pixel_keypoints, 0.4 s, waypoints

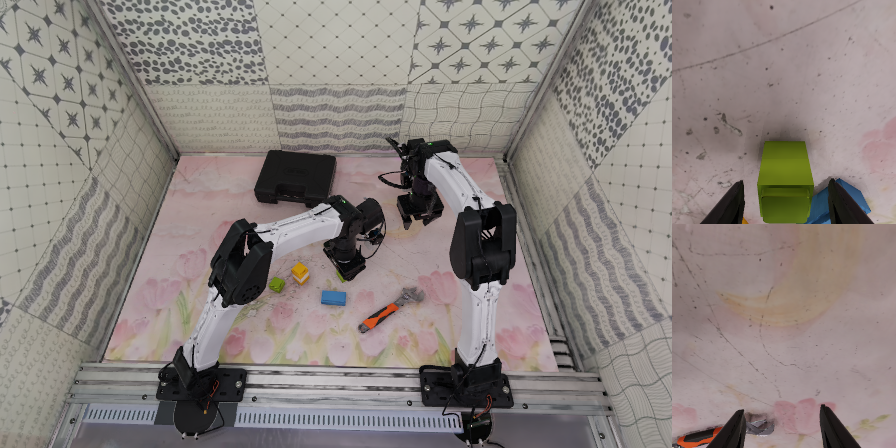R 214 -2 957, 4 60 80, 98 -18 9, 52. L 22 122 956, 2 58 82, 53 68 -50, 57. Camera 898, -2 -57 -82

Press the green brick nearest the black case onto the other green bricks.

R586454500565502500593495500 L509533504517587502500551506
